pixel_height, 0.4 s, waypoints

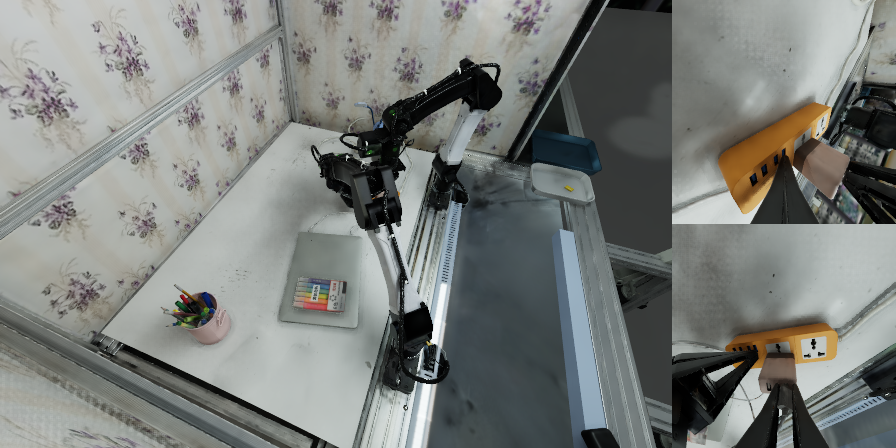R 163 679 731, 1 100 0, 95 -1 31, 14. L 113 728 721, 65 70 29, 63 -71 31, 0. Camera 770, 0 77 64, 100 0 0

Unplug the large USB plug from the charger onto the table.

R385179120500500501486 L367206014491501507500
